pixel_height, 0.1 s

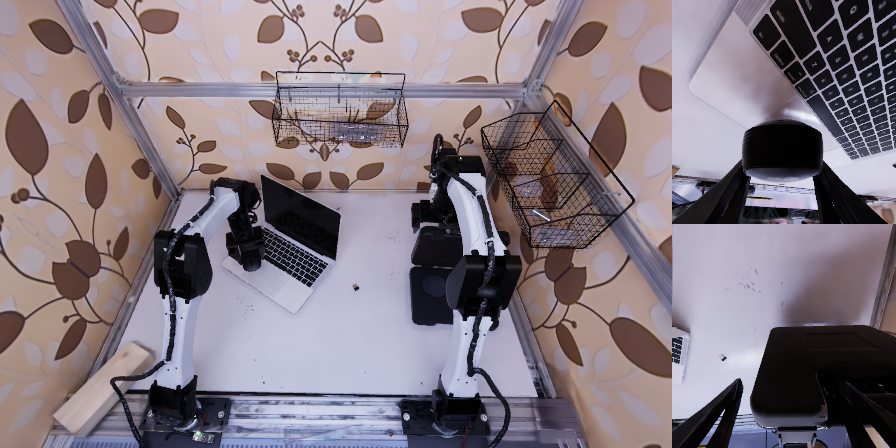R 257 692 541, 2 99 11, 99 0 -11, 90. L -262 816 535, 6 98 -21, 96 1 28, 57. Camera 888, -1 77 63, 100 1 0

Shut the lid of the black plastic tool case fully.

R433230196500500500499 L251258072500500500460
